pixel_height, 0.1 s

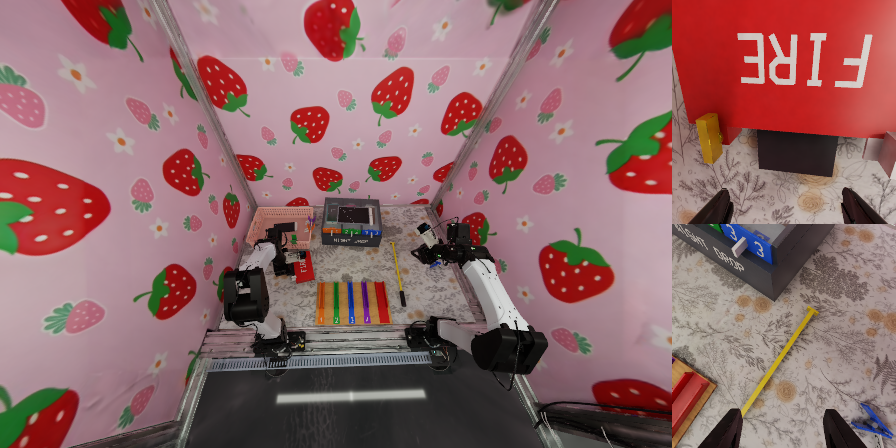R 351 687 420, -34 77 54, 85 0 53, 55. L -244 834 421, 4 99 16, 26 14 -96, 72. Camera 893, 0 77 63, 100 0 0

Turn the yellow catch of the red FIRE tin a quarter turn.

R418250206500500500501 L287269031489501499501
